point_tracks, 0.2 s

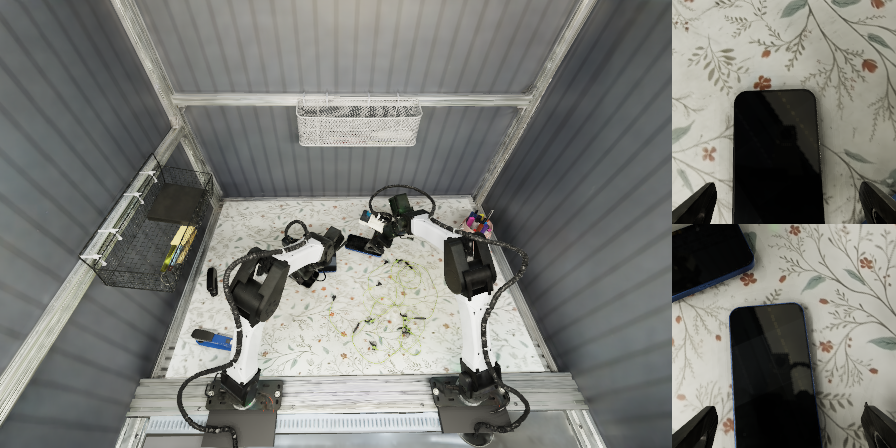R 136 52 1040, -55 28 79, 39 -75 54, 94. L -127 147 975, -47 25 84, 57 -64 51, 93. Camera 894, -1 -63 -77
0: (394.5, 229.2, 0.945)
1: (367.0, 249.7, 1.009)
2: (376.5, 226.5, 1.071)
10: (314.0, 260.6, 0.874)
11: (310.2, 254.2, 1.004)
12: (289.9, 277.2, 0.946)

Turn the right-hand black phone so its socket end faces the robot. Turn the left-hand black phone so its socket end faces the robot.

0: (390.7, 229.4, 0.953)
1: (364.3, 252.4, 1.007)
2: (371.7, 229.3, 1.076)
10: (312.3, 260.9, 0.868)
11: (307.7, 254.1, 0.998)
12: (287.5, 277.7, 0.938)
